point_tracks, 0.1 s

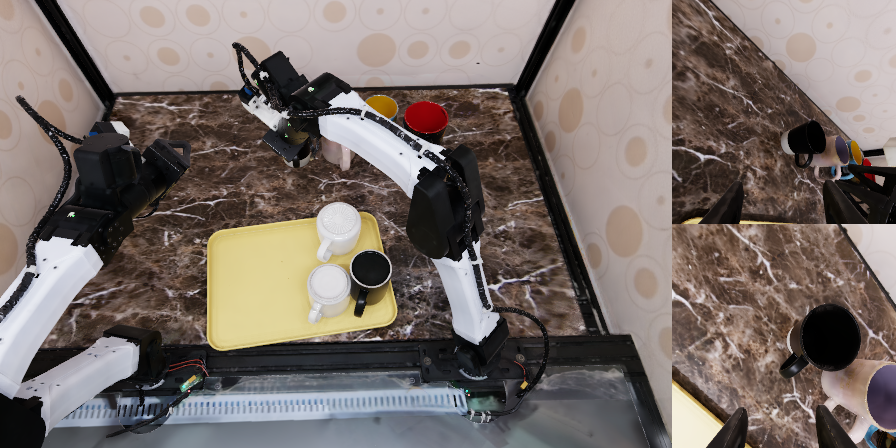R -103 -171 838, -28 1 96, 59 -79 19, 46. L -291 -122 754, 16 -54 83, 68 -55 -49, 53. Camera 821, -1 -51 -86
0: (296.4, 125.3, 0.722)
1: (275.1, 152.0, 0.831)
2: (295.0, 127.6, 0.844)
10: (139.7, 187.7, 0.655)
11: (186.2, 144.3, 0.736)
12: (166.7, 169.5, 0.772)

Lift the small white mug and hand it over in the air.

0: (293.0, 145.5, 0.669)
1: (279.5, 176.4, 0.782)
2: (288.5, 143.2, 0.789)
10: (139.7, 187.7, 0.655)
11: (186.4, 144.2, 0.736)
12: (166.6, 169.6, 0.772)
